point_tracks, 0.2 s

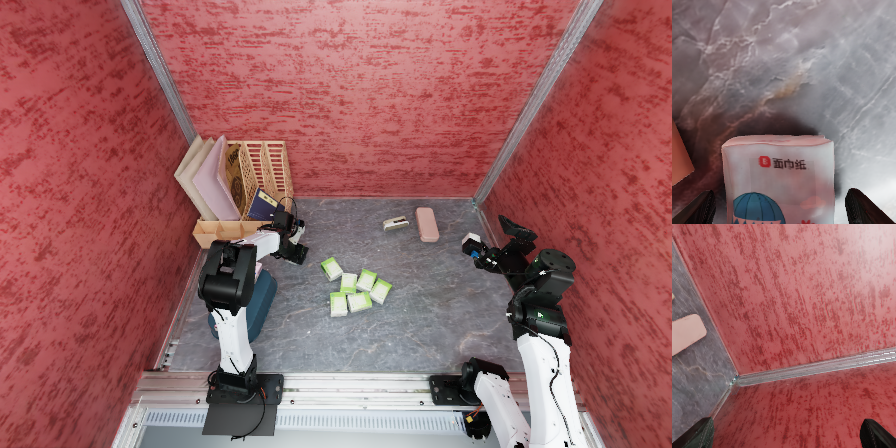R 392 19 683, -6 -70 72, 29 -70 -65, 82. L -156 114 1016, 14 31 94, 93 30 -24, 74. Camera 879, 0 -63 -77
0: (516.7, 270.5, 0.597)
1: (478.4, 244.7, 0.716)
2: (505.5, 217.1, 0.649)
10: (284.1, 247.0, 0.903)
11: (305.6, 258.4, 1.005)
12: (283.5, 250.4, 1.027)

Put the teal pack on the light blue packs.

0: (516.6, 270.5, 0.597)
1: (478.3, 244.7, 0.716)
2: (505.4, 217.1, 0.650)
10: (284.7, 247.1, 0.908)
11: (306.0, 258.0, 1.010)
12: (284.1, 250.1, 1.032)
